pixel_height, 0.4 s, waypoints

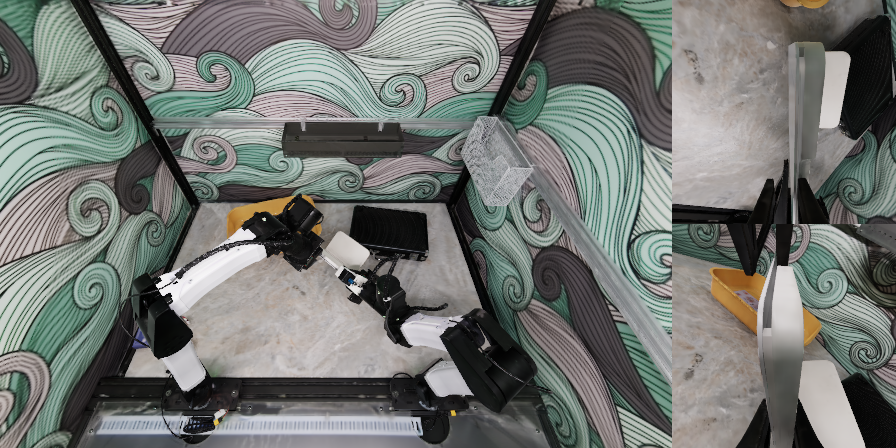R 25 727 427, -65 18 74, 59 -49 64, 14. L -57 659 437, 33 88 34, 61 -47 64, 15. Camera 888, 0 76 64, 100 0 0

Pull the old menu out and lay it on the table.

R344271163501500500486 L315257224502499499499
